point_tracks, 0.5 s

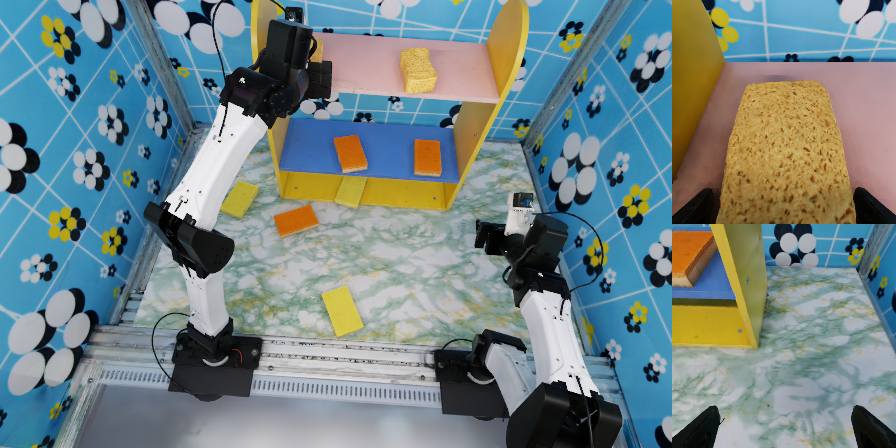R 386 1 841, 5 -47 88, 100 6 -2, 89. L -71 -315 731, 8 -53 84, 100 9 -4, 92. Camera 871, 1 -53 -85
0: (518.8, 251.8, 0.735)
1: (475.1, 223.3, 0.842)
2: (521.3, 226.0, 0.840)
10: (290.6, 83.4, 0.630)
11: (328.4, 74.1, 0.729)
12: (274.9, 70.1, 0.733)

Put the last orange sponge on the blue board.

0: (518.8, 251.8, 0.735)
1: (474.9, 223.3, 0.842)
2: (521.3, 226.0, 0.840)
10: (273.7, 107.5, 0.599)
11: (328.6, 104.2, 0.688)
12: (276.8, 90.2, 0.709)
